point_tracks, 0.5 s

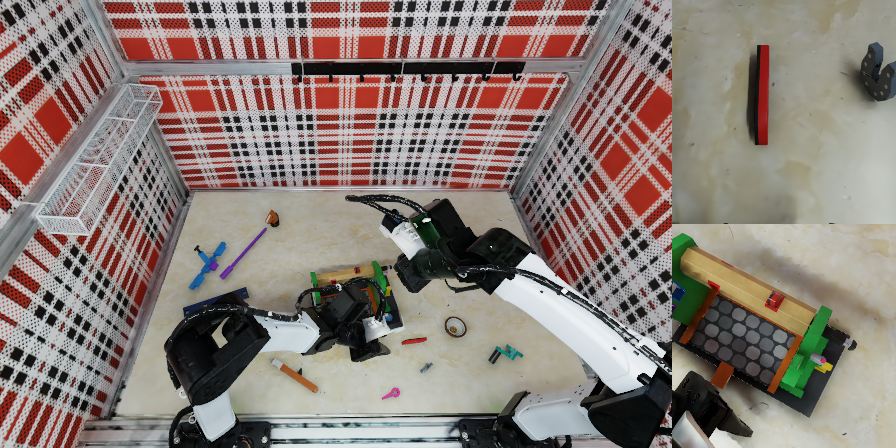R 133 89 731, -38 19 91, 76 -50 42, 0. L 114 287 851, 74 38 56, 12 74 -66, 37. Camera 886, 0 -64 -77
0: (436.8, 261.8, 0.622)
1: (396.8, 269.6, 0.727)
2: (403.4, 264.3, 0.735)
10: (347.5, 332.1, 0.784)
11: (385.6, 354.1, 0.833)
12: (380.8, 331.5, 0.870)

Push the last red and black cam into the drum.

10: (350.3, 328.8, 0.782)
11: (389.6, 348.9, 0.830)
12: (384.7, 326.3, 0.866)
